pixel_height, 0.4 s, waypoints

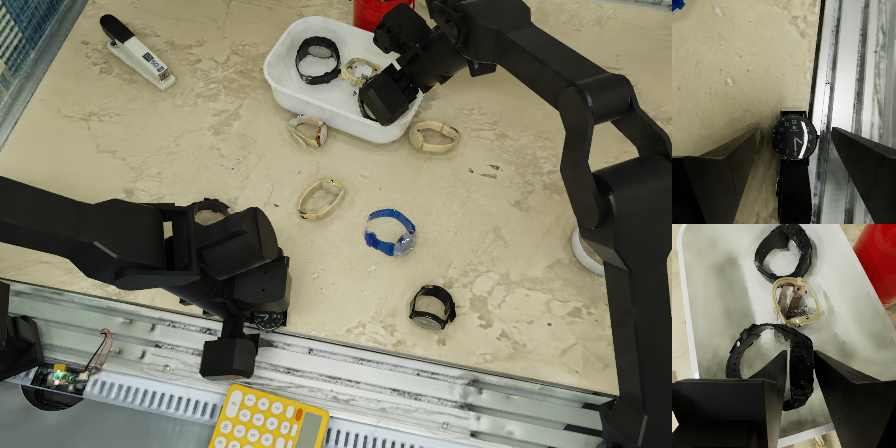R 84 649 572, -40 84 36, 68 1 73, 19. L -89 695 229, 43 90 -2, -5 1 -100, 66. Camera 710, 0 89 46, 100 0 0

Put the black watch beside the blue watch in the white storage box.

R392087061500500500515 L268317015500500500460
